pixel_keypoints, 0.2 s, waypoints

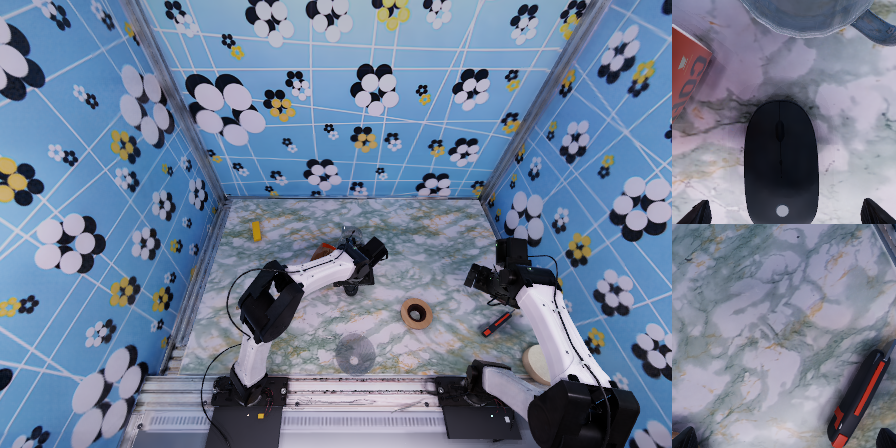R 441 184 799, 21 29 93, 87 39 -32, 92. L 53 178 914, -1 31 95, 100 -6 3, 80. Camera 895, 0 -62 -78

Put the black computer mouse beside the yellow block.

R665589500630580502673609498 L517577550530583543499585544
